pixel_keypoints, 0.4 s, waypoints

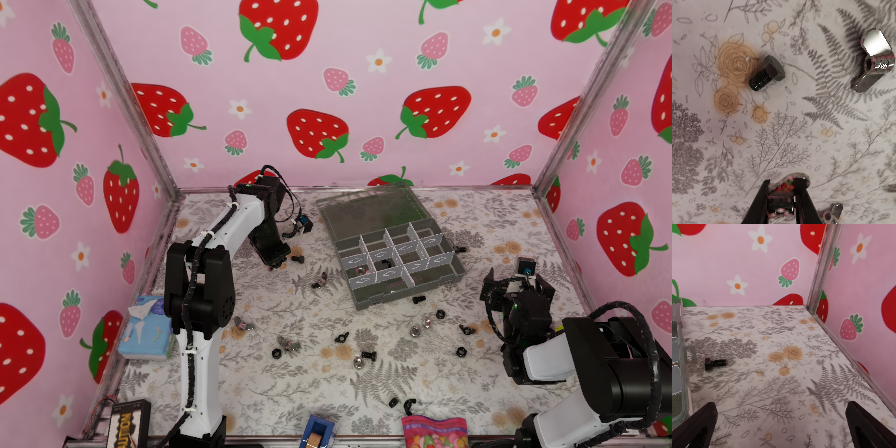R 413 122 907, 29 -58 76, 95 12 -28, 96. L -154 94 987, 5 60 80, 57 64 -52, 20. Camera 900, -2 -64 -77

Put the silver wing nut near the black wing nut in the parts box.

R680637500 L501529442513565462510554452
